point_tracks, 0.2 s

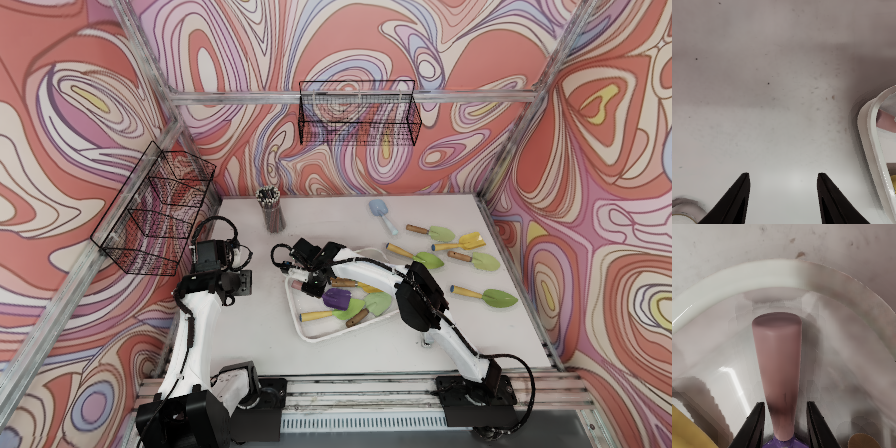R -80 211 921, -26 52 81, 30 -75 58, 32. L -274 167 806, -1 17 98, 100 -5 2, 50. Camera 892, -1 -63 -78
0: (319.3, 274.6, 0.823)
1: (308.7, 295.5, 0.906)
2: (314.3, 281.6, 0.936)
10: (224.8, 283.7, 0.688)
11: (252.8, 281.7, 0.806)
12: (228.3, 282.9, 0.805)

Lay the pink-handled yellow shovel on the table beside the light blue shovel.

0: (319.7, 276.7, 0.834)
1: (309.1, 298.0, 0.914)
2: (314.3, 284.2, 0.945)
10: (224.8, 283.8, 0.687)
11: (252.8, 281.7, 0.806)
12: (228.4, 282.9, 0.805)
